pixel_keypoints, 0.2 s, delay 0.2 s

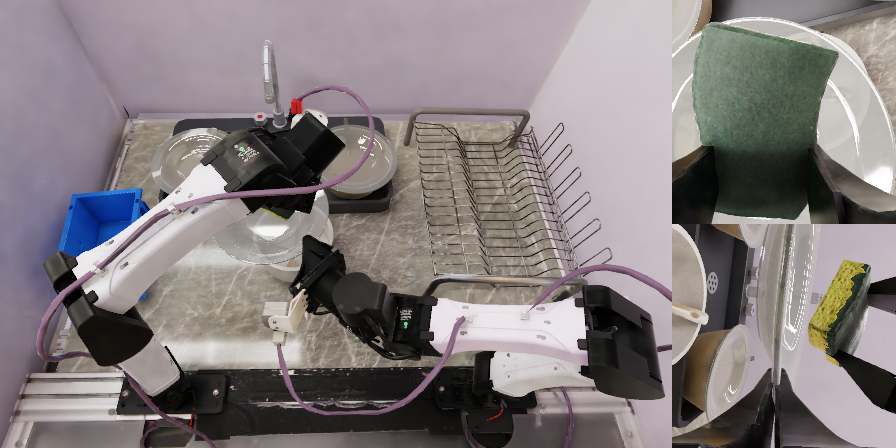R -54 36 691, -72 -48 50, -12 -62 -77, 4. L -94 -62 696, -10 -25 96, 95 27 16, 52. Camera 860, 2 -51 -86

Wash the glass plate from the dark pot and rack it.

R520590503470537501468528507 L446470513463457508434446515
